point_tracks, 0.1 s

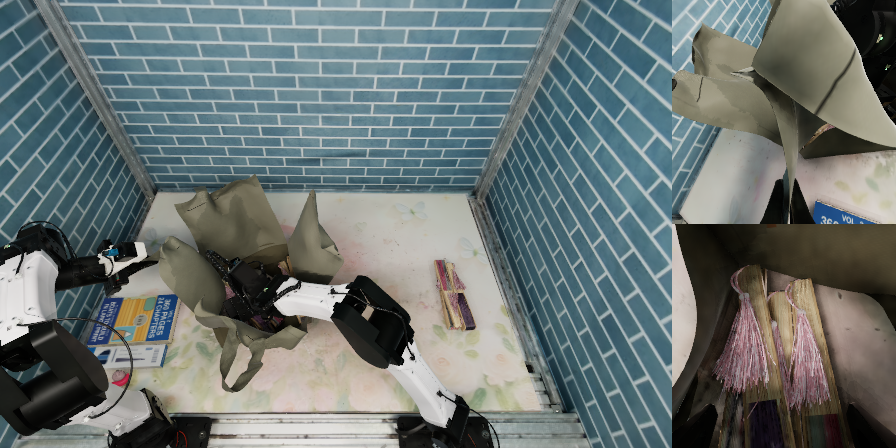R -238 207 934, -44 22 87, 76 -41 49, 90. L -402 81 759, 68 -8 73, 33 92 -20, 5. Camera 880, 1 -64 -77
0: (258.6, 299.9, 0.830)
1: (228.6, 312.2, 0.907)
2: (265.1, 290.8, 0.961)
10: (85.4, 271.1, 0.672)
11: (152.9, 266.5, 0.757)
12: (150.4, 255.6, 0.762)

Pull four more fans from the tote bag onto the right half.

0: (256.5, 297.4, 0.835)
1: (225.8, 309.5, 0.911)
2: (262.5, 288.2, 0.967)
10: (86.2, 271.4, 0.672)
11: (153.8, 267.4, 0.756)
12: (151.6, 257.3, 0.761)
